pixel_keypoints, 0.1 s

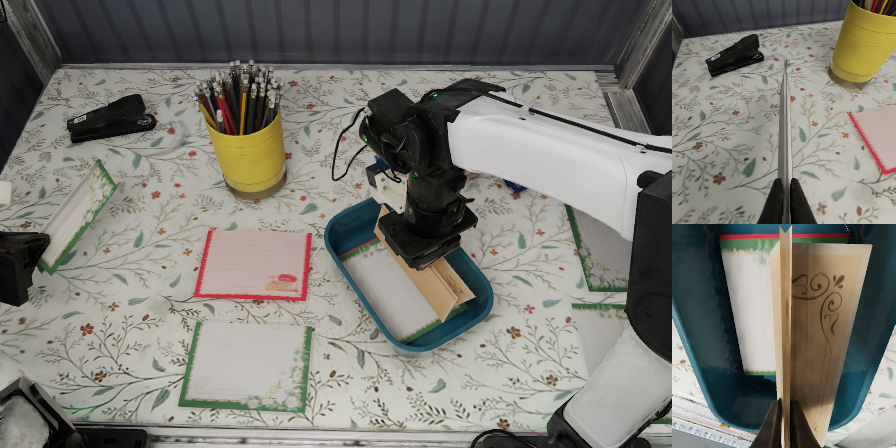R 111 47 691, 3 59 80, 86 -42 28, 6. L -383 22 678, 25 -39 89, 96 21 -18, 4. Camera 704, -2 -58 -82

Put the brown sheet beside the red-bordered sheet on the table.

R598463482579554487592544485 L131595500211529501198524500
